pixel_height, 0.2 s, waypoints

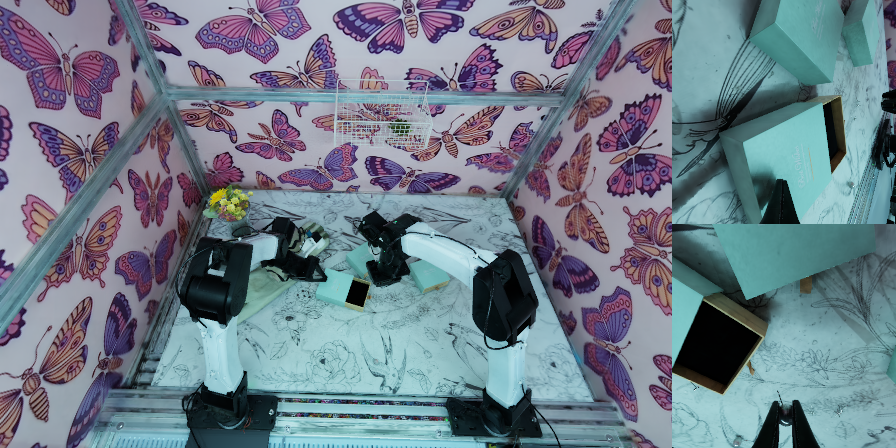R 141 778 428, -1 100 2, 96 1 29, 12. L -30 813 463, 75 65 -5, 59 -71 -40, 0. Camera 861, 1 77 64, 100 -1 0

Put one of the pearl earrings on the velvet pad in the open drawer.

R361287080499503500494 L322280042498499504500
